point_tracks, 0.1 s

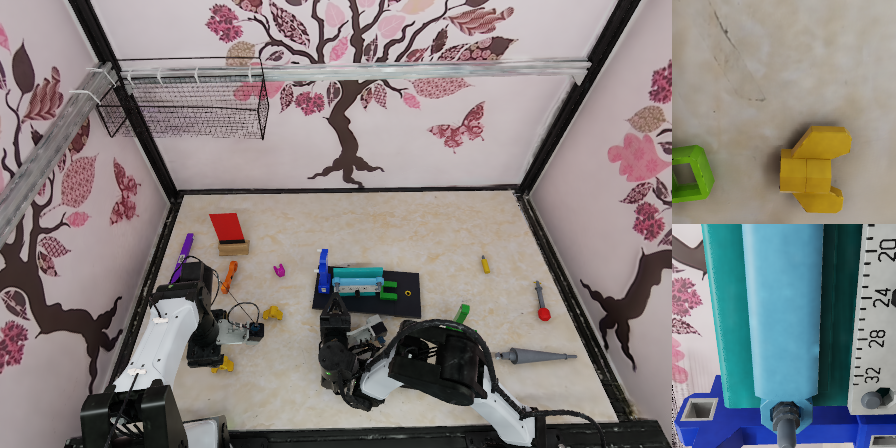R -1 186 893, 1 -76 64, 0 64 76, 34. L -266 277 832, 0 61 79, 10 79 -61, 60. Camera 894, 0 -64 -77
0: (335.2, 351.6, 0.816)
1: (335.7, 296.4, 0.872)
2: (335.7, 307.5, 0.914)
10: (201.1, 327.5, 0.737)
11: (214.5, 367.2, 0.807)
12: (217.9, 331.5, 0.857)

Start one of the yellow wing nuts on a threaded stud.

0: (335.2, 351.5, 0.816)
1: (335.7, 296.4, 0.873)
2: (335.7, 307.4, 0.914)
10: (201.1, 329.5, 0.736)
11: (214.0, 371.1, 0.803)
12: (217.9, 335.2, 0.854)
